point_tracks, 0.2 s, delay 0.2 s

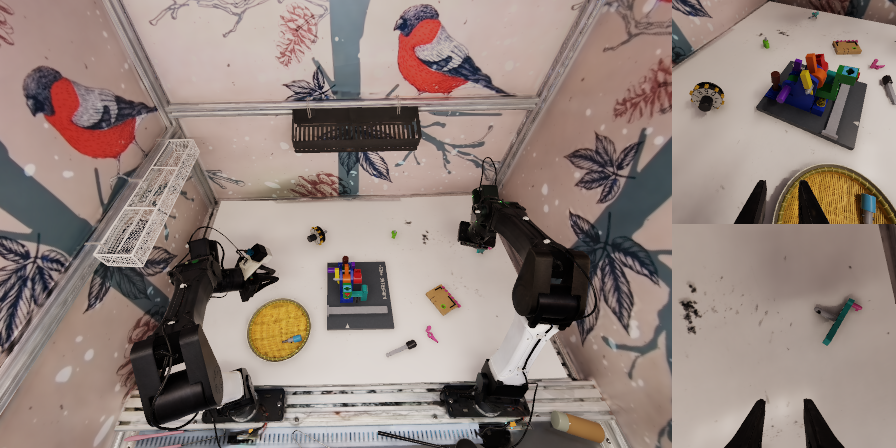R 431 62 939, 14 38 92, 96 19 -23, 24. L -174 143 798, 77 3 63, 45 68 -58, 22. Camera 883, -1 -64 -77
0: (481.1, 229.8, 0.829)
1: (462.3, 241.8, 0.944)
2: (476.6, 244.5, 0.934)
10: (228.4, 280.1, 0.722)
11: (275.0, 282.2, 0.786)
12: (270.0, 270.1, 0.810)

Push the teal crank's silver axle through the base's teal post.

0: (479.4, 223.8, 0.871)
1: (469.8, 240.9, 0.977)
2: (483.4, 245.1, 0.955)
10: (227.8, 280.7, 0.717)
11: (274.7, 282.3, 0.782)
12: (269.6, 270.3, 0.806)
